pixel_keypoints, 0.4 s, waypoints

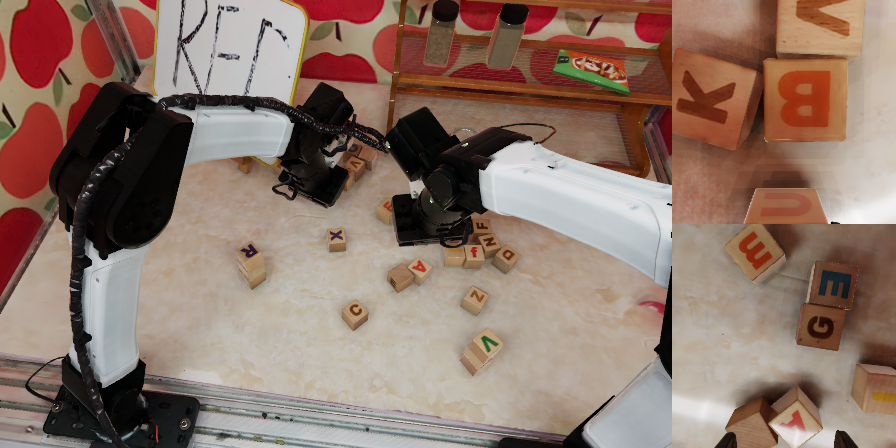R 126 12 715, -4 28 96, 99 -10 7, 45. L -23 -52 847, 17 30 94, 86 42 -29, 29. Camera 695, 0 -57 -82

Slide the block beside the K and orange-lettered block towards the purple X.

R604466554567501551611502542 L457421484485468488467455484
